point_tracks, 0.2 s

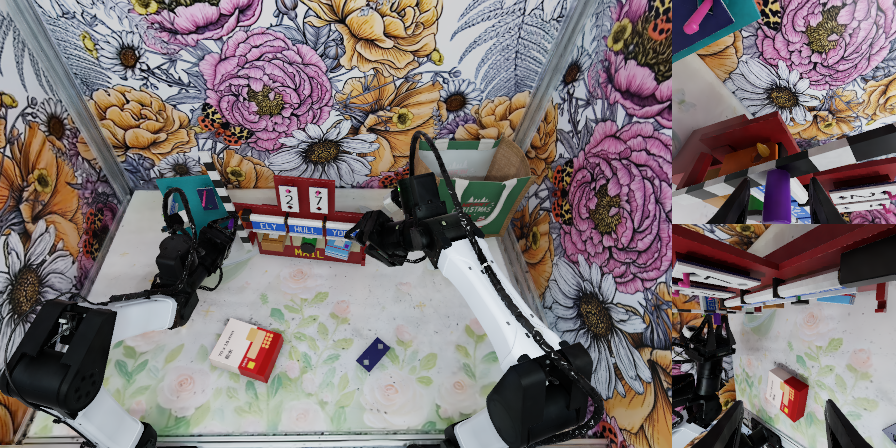R 48 36 798, -62 11 78, 70 54 48, 56. L -242 0 910, 35 -64 68, 38 -57 -73, 43. Camera 885, 1 -65 -76
0: (404.0, 236.6, 0.705)
1: (346.9, 231.8, 0.780)
2: (371.8, 251.1, 0.816)
10: (201.8, 260.6, 0.829)
11: (234.5, 216.3, 0.887)
12: (229.6, 231.5, 0.933)

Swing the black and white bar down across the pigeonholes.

0: (404.1, 236.6, 0.705)
1: (347.0, 231.8, 0.780)
2: (371.8, 251.1, 0.816)
10: (201.5, 260.8, 0.829)
11: (233.1, 220.8, 0.900)
12: (230.8, 227.8, 0.921)
